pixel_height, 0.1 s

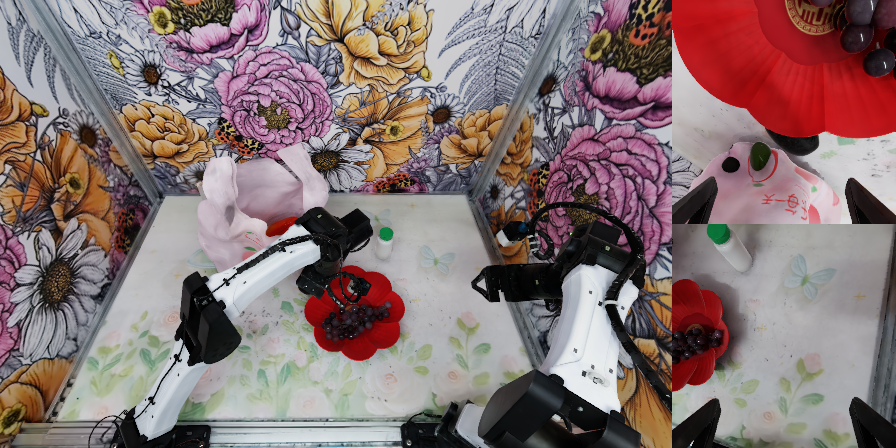R 339 574 324, -24 85 46, 97 18 18, 94. L -32 670 404, -11 95 28, -50 19 -85, 94. Camera 797, 0 76 64, 100 0 0

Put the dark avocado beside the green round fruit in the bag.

R496282223500500500500 L317274116497499507501
